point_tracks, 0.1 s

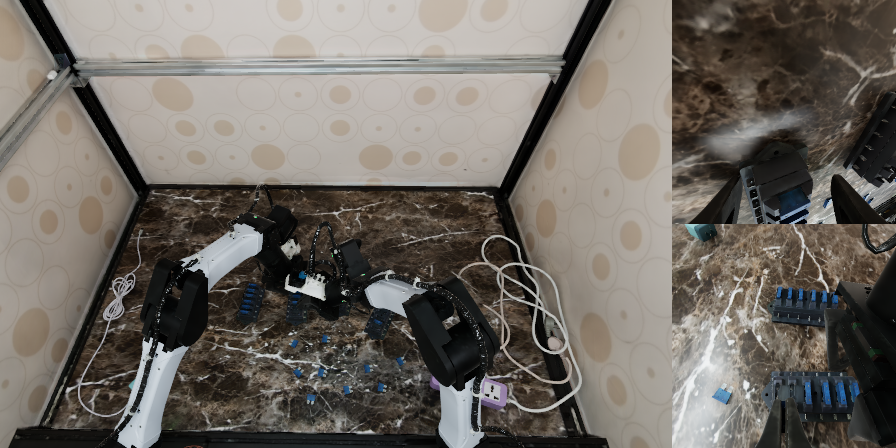R -81 192 938, -78 36 51, 4 -79 61, 4. L -100 166 1014, 38 67 64, 92 -21 -33, 63. Camera 929, -1 -62 -79
0: (341.9, 290.8, 0.877)
1: (301.7, 309.0, 0.931)
2: (302.6, 299.7, 0.946)
10: (274.8, 260.3, 0.937)
11: (311.7, 286.0, 1.000)
12: (283.1, 290.9, 1.028)

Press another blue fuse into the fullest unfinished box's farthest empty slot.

0: (341.8, 290.8, 0.877)
1: (301.8, 308.2, 0.932)
2: (302.5, 300.5, 0.944)
10: (275.0, 260.5, 0.940)
11: (309.8, 286.3, 1.005)
12: (285.1, 290.7, 1.029)
